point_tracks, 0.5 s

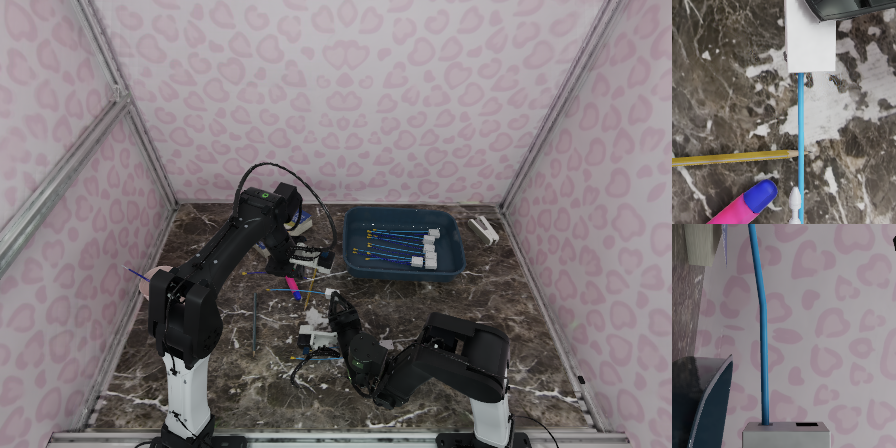R 1 183 858, -30 -70 65, -15 -64 -76, 24. L -88 124 853, 30 67 68, -28 74 -61, 1. Camera 890, 3 -66 -75
0: (352.7, 345.1, 0.781)
1: (337.7, 303.7, 0.875)
2: (335.0, 295.1, 0.841)
10: (279.5, 243.9, 0.772)
11: (298.2, 279.1, 0.846)
12: (301.2, 271.9, 0.859)

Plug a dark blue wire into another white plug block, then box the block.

0: (352.8, 342.7, 0.772)
1: (338.6, 297.7, 0.857)
2: (337.6, 291.7, 0.832)
10: (288.7, 248.9, 0.781)
11: (304.3, 284.6, 0.855)
12: (307.2, 277.9, 0.867)
